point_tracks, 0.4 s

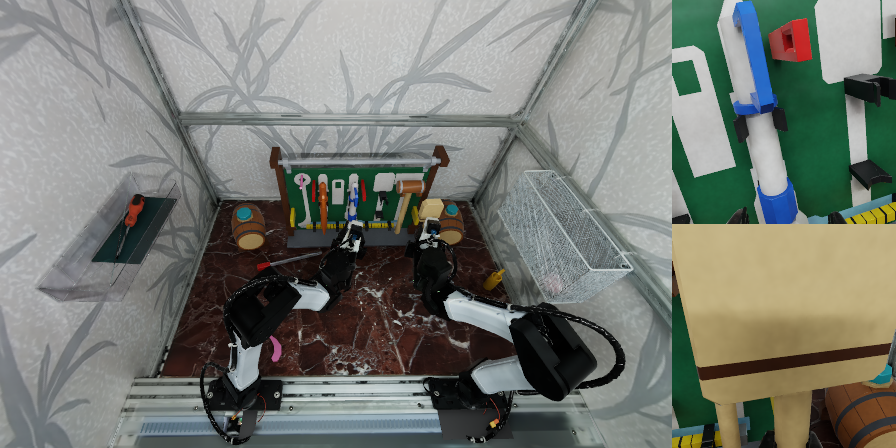R 267 18 834, 19 -74 65, 98 15 -12, 14. L 54 8 849, 23 -83 51, 96 27 1, 36. Camera 883, 1 -64 -77
0: (424.4, 262.7, 0.756)
1: (418.1, 229.1, 0.836)
2: (429.4, 230.8, 0.832)
10: (345.3, 261.4, 0.787)
11: (362.0, 229.1, 0.849)
12: (344.7, 224.3, 0.849)

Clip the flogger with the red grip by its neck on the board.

0: (403.8, 262.5, 0.761)
1: (403.3, 229.3, 0.838)
2: (409.9, 230.6, 0.835)
10: (328.1, 261.2, 0.764)
11: (346.9, 228.7, 0.829)
12: (329.2, 223.1, 0.826)
